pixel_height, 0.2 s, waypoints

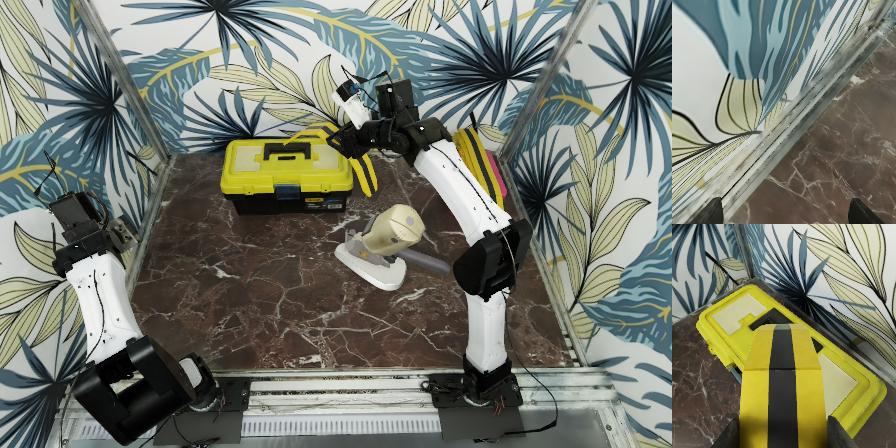R 11 570 628, -70 51 51, 63 8 77, 50. L -488 677 407, -46 72 52, 75 -1 66, 71. Camera 891, 1 83 56, 100 -1 0

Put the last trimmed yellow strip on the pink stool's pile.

R377109380511523505489 L108242213500500500499
